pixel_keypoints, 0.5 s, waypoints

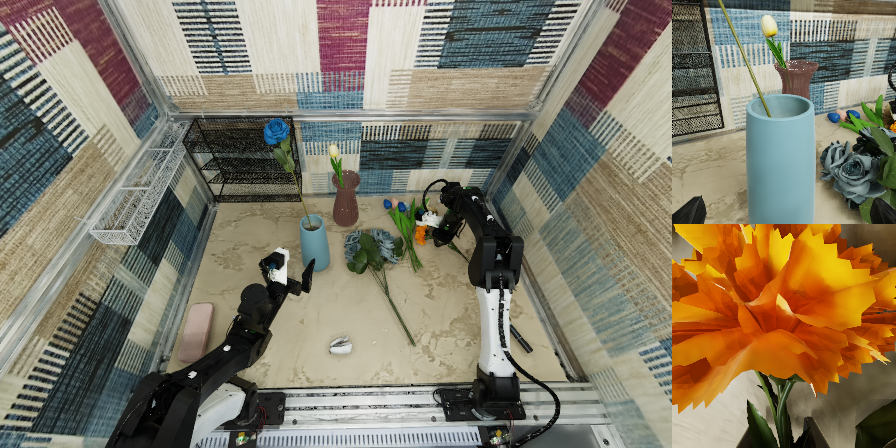R 373 65 1026, -3 60 80, 62 -61 49, 24. L -109 93 781, 38 -72 58, 93 29 -25, 90. Camera 870, -2 -62 -78

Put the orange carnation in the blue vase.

R615496497601530501605521495 L439606500480561499442541501
